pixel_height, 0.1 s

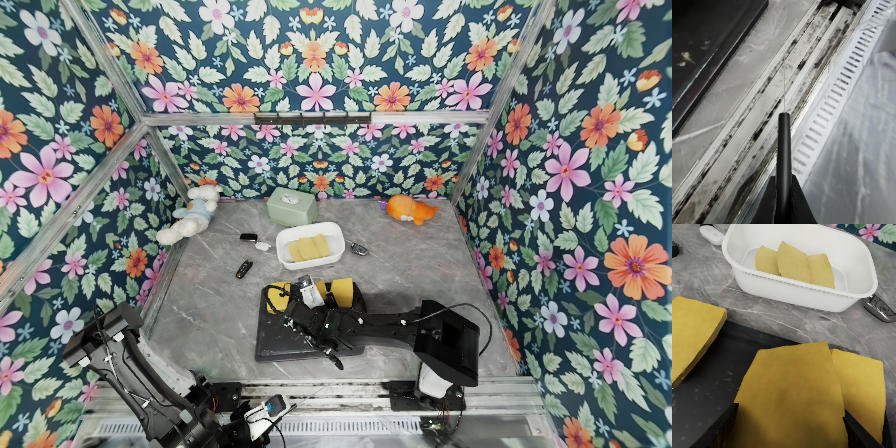R -63 790 348, -14 64 76, 93 -18 32, 64. L -149 798 54, 57 76 33, 51 -1 -86, 9. Camera 889, 0 78 63, 100 1 0

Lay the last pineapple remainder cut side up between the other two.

R308289119523516525497 L275419091500500500491
